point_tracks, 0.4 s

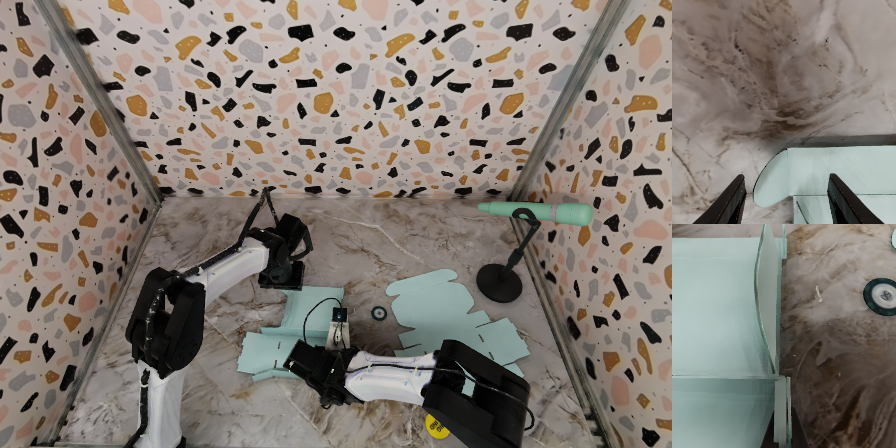R 7 294 844, 6 -1 100, 100 6 -5, 5. L -130 157 936, 3 46 88, 100 6 -6, 55. Camera 859, -1 -65 -76
0: (336.0, 369.9, 0.725)
1: (333.6, 348.1, 0.845)
2: (344.1, 348.9, 0.844)
10: (278.4, 267.5, 0.830)
11: (300.6, 284.8, 0.934)
12: (272.2, 282.9, 0.938)

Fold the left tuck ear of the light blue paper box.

0: (336.1, 369.8, 0.725)
1: (334.7, 348.2, 0.845)
2: (343.1, 348.8, 0.844)
10: (283.2, 265.4, 0.842)
11: (291.7, 286.7, 0.942)
12: (284.2, 286.1, 0.942)
